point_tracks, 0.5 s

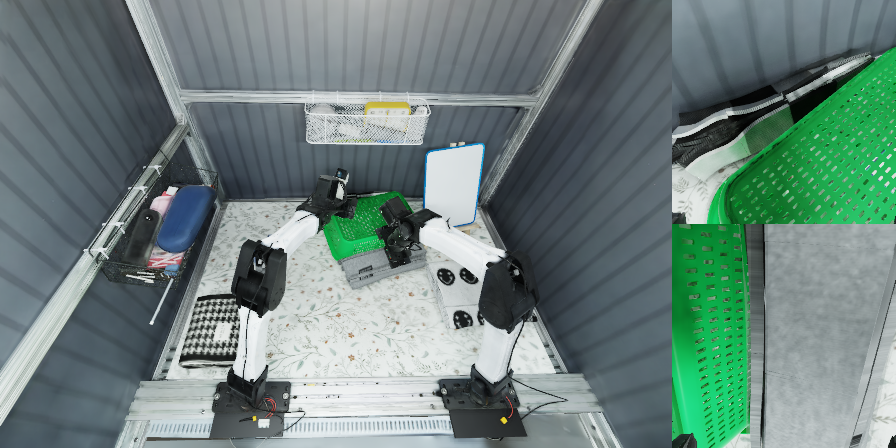R 170 88 905, -13 36 92, 34 89 -30, 85. L 21 -85 962, 34 -26 91, 91 32 -25, 90. Camera 864, 1 -65 -76
0: (399.7, 239.4, 0.794)
1: (381.1, 236.2, 0.920)
2: (393.7, 265.4, 0.889)
10: (329.6, 206.8, 0.853)
11: (356.4, 204.8, 0.948)
12: (327.7, 195.3, 0.976)

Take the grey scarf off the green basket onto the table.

0: (400.3, 236.7, 0.797)
1: (382.4, 235.9, 0.924)
2: (394.8, 265.0, 0.886)
10: (329.8, 200.2, 0.869)
11: (356.4, 199.6, 0.963)
12: (328.2, 190.6, 0.992)
